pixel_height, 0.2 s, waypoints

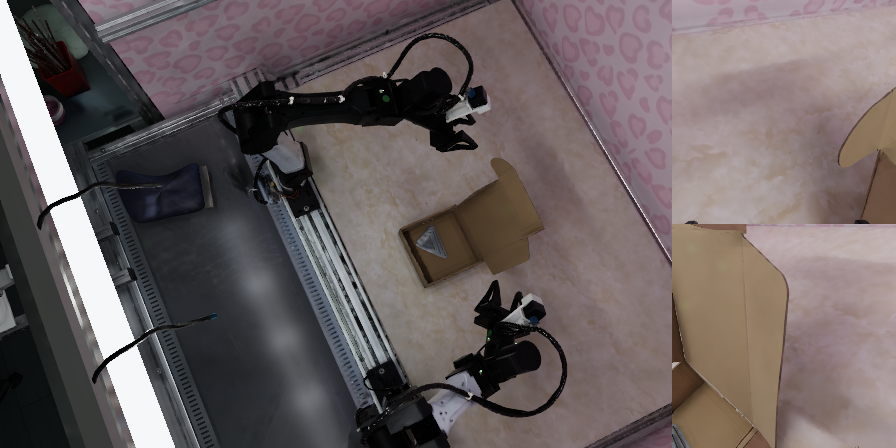R 375 1252 128, 26 31 91, 87 33 -36, 61. L 292 1160 462, 85 50 -16, -4 -25 -97, 61. Camera 1386, 0 98 22, 100 0 0

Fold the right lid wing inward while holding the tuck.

R504293129500498501501 L471141235488534501501
